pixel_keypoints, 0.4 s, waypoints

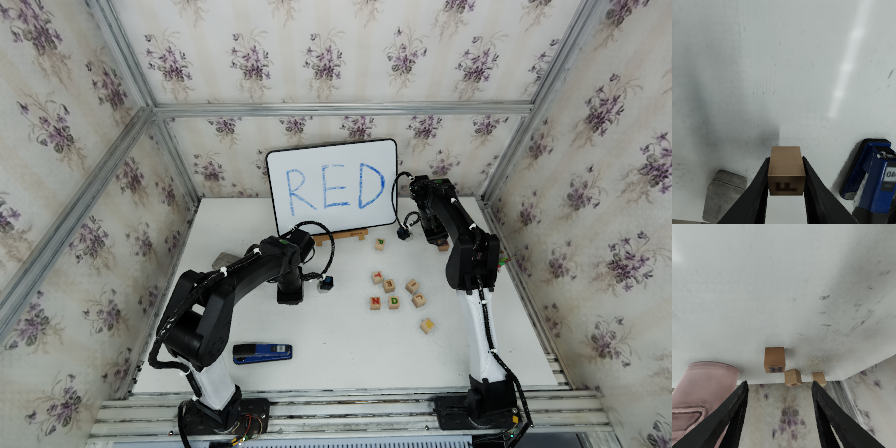R 334 39 1033, 38 52 77, -13 -79 60, 59. L -120 210 886, 2 60 80, 8 79 -60, 29. Camera 875, 1 -65 -76

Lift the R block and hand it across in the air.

R594489499604534497595501503 L457584544460624537460607531
